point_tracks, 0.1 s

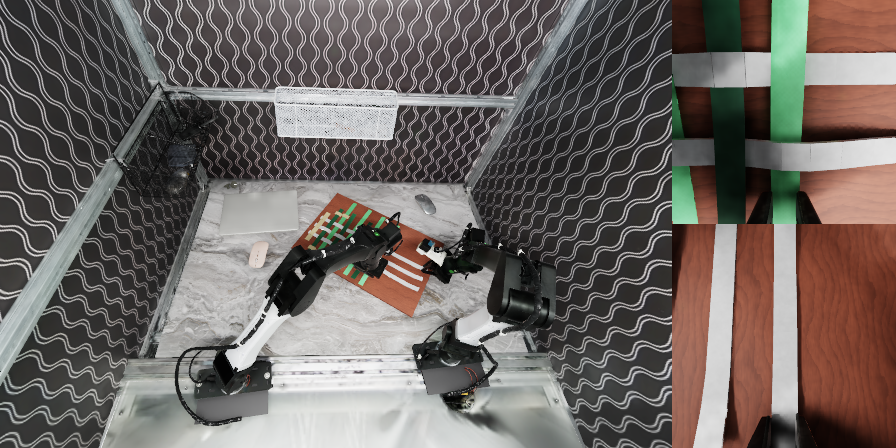R 314 154 972, -52 24 82, 53 -67 52, 14. L 111 159 956, 6 46 89, 85 44 -29, 14. Camera 885, 4 -60 -80
0: (456.3, 264.4, 0.873)
1: (424.5, 272.1, 0.963)
2: (428.0, 264.8, 0.980)
10: (370.1, 258.1, 0.850)
11: (372.9, 272.9, 0.952)
12: (364.1, 268.0, 0.961)

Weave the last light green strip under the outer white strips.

0: (456.3, 264.6, 0.873)
1: (424.5, 272.2, 0.962)
2: (427.5, 266.0, 0.978)
10: (370.2, 258.4, 0.850)
11: (372.0, 272.6, 0.952)
12: (364.9, 268.7, 0.960)
